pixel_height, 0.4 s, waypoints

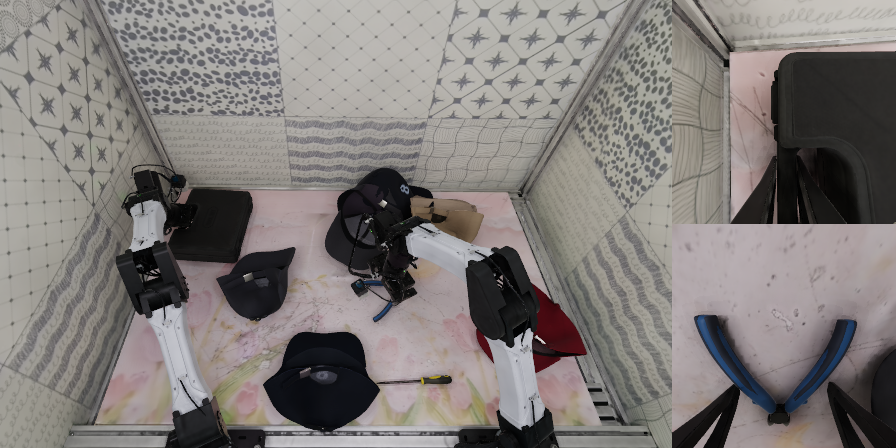R 148 861 474, -8 100 -2, -46 -2 89, 92. L -443 852 703, 5 83 55, 100 -1 -8, 21. Camera 884, 1 78 63, 100 -1 0

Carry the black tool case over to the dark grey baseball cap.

R387290016499500499501 L186218033501500500499
